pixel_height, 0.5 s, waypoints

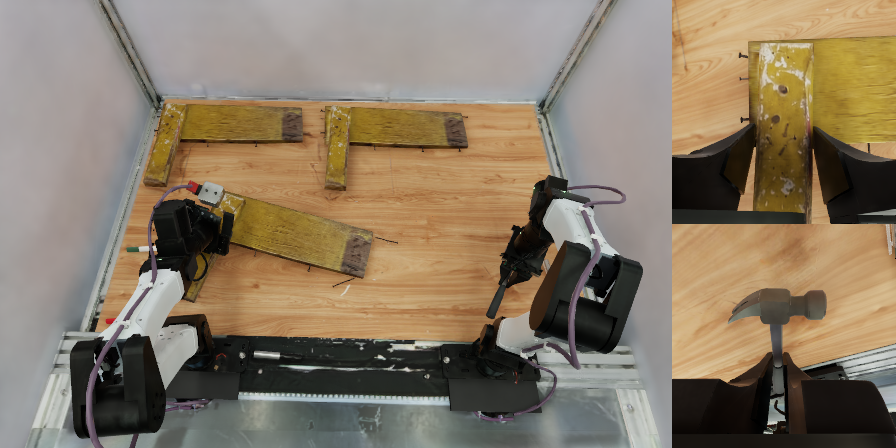R 372 880 341, 0 100 -3, 86 -2 -52, 10. L -284 864 462, 18 56 81, 95 11 -29, 58. Camera 934, -1 88 48, 100 1 0

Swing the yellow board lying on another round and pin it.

R507277054502500501490 L216225075504499499459
